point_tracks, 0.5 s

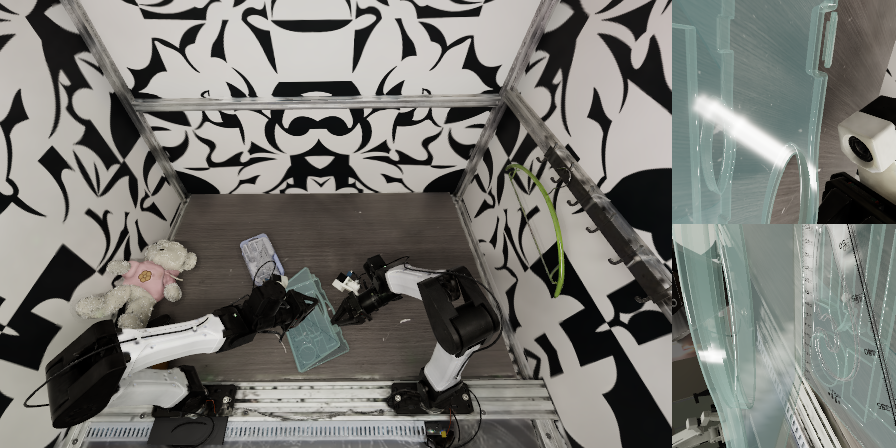R 0 270 805, -84 54 7, 37 47 80, 10. L -67 226 816, 68 1 74, 49 -75 -45, 18. Camera 889, 0 -62 -78
0: (372.6, 299.1, 0.797)
1: (333.8, 320.8, 0.793)
2: (337.8, 323.0, 0.817)
10: (276.4, 314.0, 0.728)
11: (315.0, 300.3, 0.807)
12: (308.9, 308.7, 0.824)

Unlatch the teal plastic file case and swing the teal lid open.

0: (371.4, 296.7, 0.802)
1: (332.6, 317.8, 0.798)
2: (336.3, 319.9, 0.821)
10: (267.8, 313.3, 0.708)
11: (308.6, 297.7, 0.786)
12: (302.7, 305.8, 0.804)
